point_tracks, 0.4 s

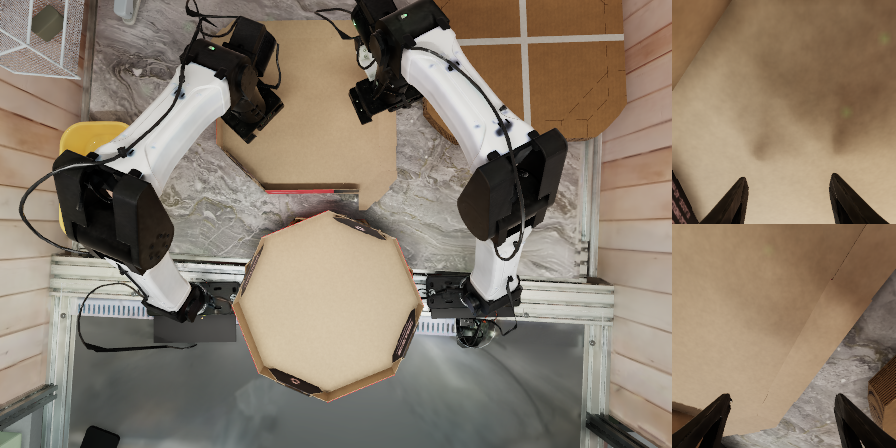R 92 -234 678, -1 7 100, 91 -41 4, 79. L -158 -216 709, 1 0 100, 69 -72 -1, 58. Camera 739, 0 -2 -100
0: (392.0, 78.9, 0.558)
1: (359.1, 118.5, 0.675)
2: (403.3, 99.3, 0.680)
10: (245.5, 101.7, 0.589)
11: (274.2, 109.0, 0.709)
12: (248.9, 135.7, 0.710)

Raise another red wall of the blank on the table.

0: (401.3, 82.7, 0.573)
1: (363.8, 111.2, 0.690)
2: (411.2, 106.4, 0.695)
10: (248.2, 105.7, 0.610)
11: (275.4, 113.4, 0.731)
12: (250.2, 139.6, 0.729)
